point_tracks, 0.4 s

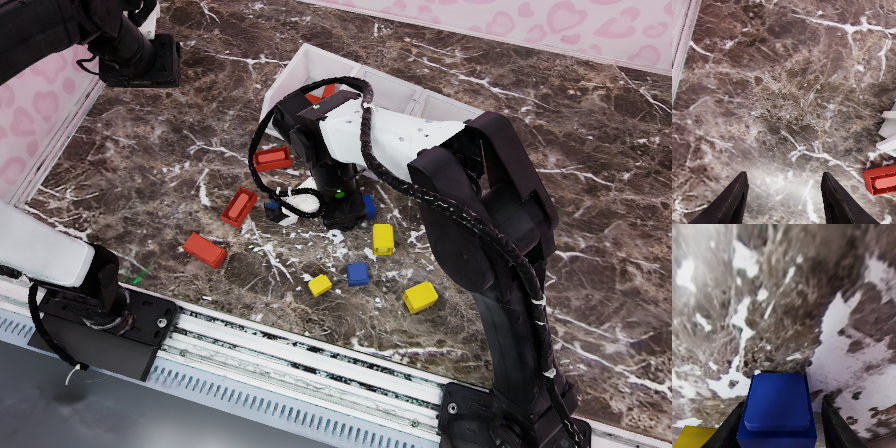R 11 -20 787, 11 41 91, -26 -87 42, 53. L -279 -228 733, -1 4 100, 100 -2 1, 51. Camera 714, 1 -43 -90
0: (334.3, 177.1, 0.678)
1: (348.4, 231.2, 0.772)
2: (337.1, 194.2, 0.802)
10: (125.7, 47.6, 0.613)
11: (181.9, 79.2, 0.734)
12: (136.4, 79.7, 0.733)

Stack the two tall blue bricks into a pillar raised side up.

0: (338.4, 176.1, 0.673)
1: (353.0, 230.3, 0.767)
2: (341.2, 192.7, 0.798)
10: (125.5, 47.6, 0.613)
11: (181.9, 79.2, 0.734)
12: (136.3, 79.8, 0.733)
